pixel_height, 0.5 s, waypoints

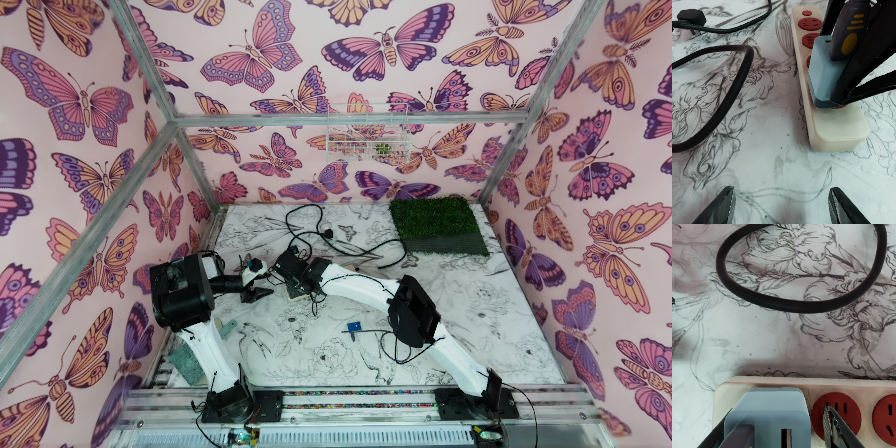R -118 815 451, -22 86 46, 92 2 40, 53. L -229 834 461, 82 50 28, 32 1 -95, 57. Camera 871, 0 75 66, 100 0 0

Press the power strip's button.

R302275127503500504501 L268284037500500500501
